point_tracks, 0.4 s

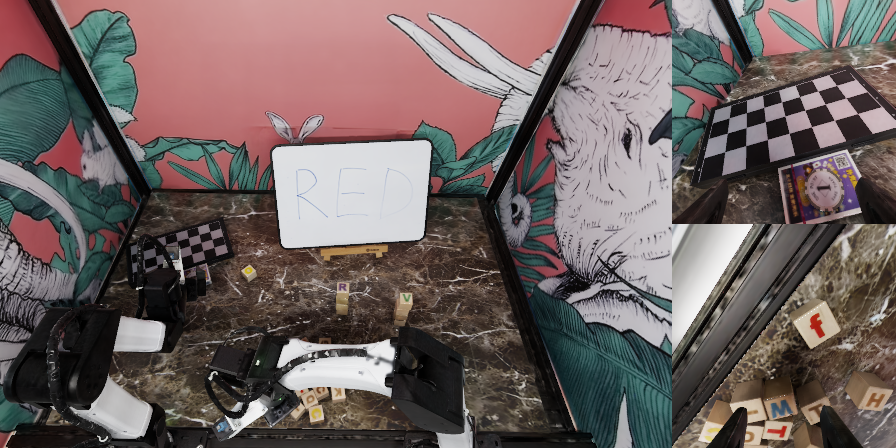R -132 366 756, -12 61 78, -63 -66 42, 49. L -409 123 939, -30 -42 86, 94 -1 33, 93. Camera 893, 2 -64 -77
0: (271.5, 385.9, 0.662)
1: (281.7, 416.2, 0.742)
2: (263.2, 387.6, 0.770)
10: (173.0, 299.8, 0.837)
11: (200.0, 270.7, 0.958)
12: (152.1, 273.1, 0.921)

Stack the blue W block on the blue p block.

0: (271.3, 386.9, 0.666)
1: (282.0, 417.0, 0.745)
2: (263.3, 388.2, 0.774)
10: (173.0, 299.8, 0.837)
11: (200.1, 270.7, 0.958)
12: (152.1, 273.1, 0.921)
